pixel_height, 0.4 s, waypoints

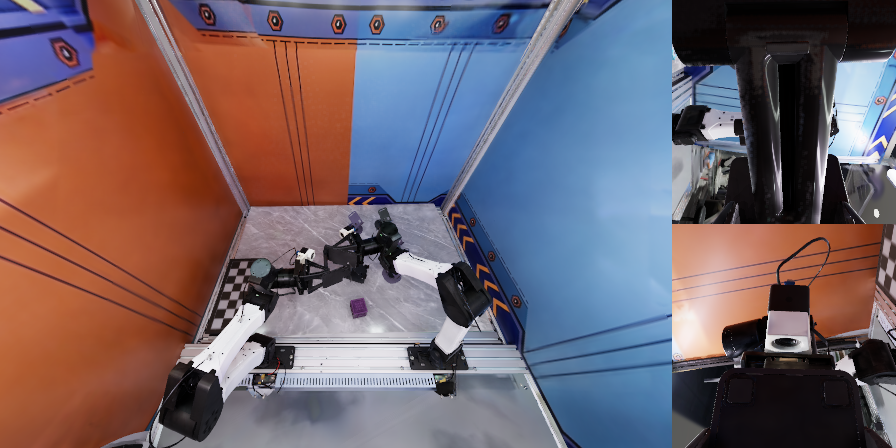R 2 612 380, -96 -3 -28, 2 99 -16, 70. L -32 596 293, 100 -5 5, -6 -98 17, 48. Camera 885, 0 76 64, 100 0 0

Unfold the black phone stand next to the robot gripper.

R337254276499499500484 L326276287501501500484
